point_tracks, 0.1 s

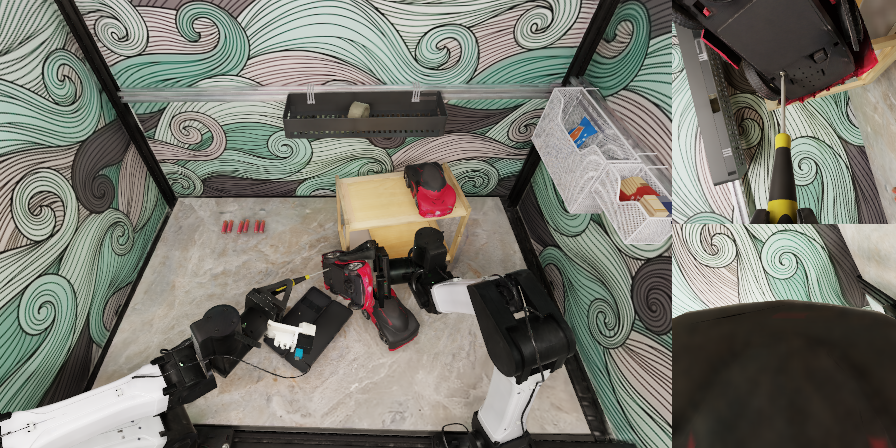R 24 114 772, -99 11 -2, 10 96 26, 85. L -101 129 725, 51 -54 67, -23 67 71, 15. Camera 859, -4 -66 -75
0: (402.0, 270.7, 0.775)
1: (344.8, 254.2, 0.758)
2: (349.2, 298.9, 0.785)
10: (246.1, 331.0, 0.645)
11: (285.3, 292.0, 0.738)
12: (287.5, 282.7, 0.713)

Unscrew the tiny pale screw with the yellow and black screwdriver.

0: (400.1, 270.8, 0.775)
1: (343.2, 258.4, 0.759)
2: (347.2, 296.3, 0.782)
10: (246.0, 331.0, 0.644)
11: (285.7, 290.0, 0.732)
12: (286.9, 284.6, 0.718)
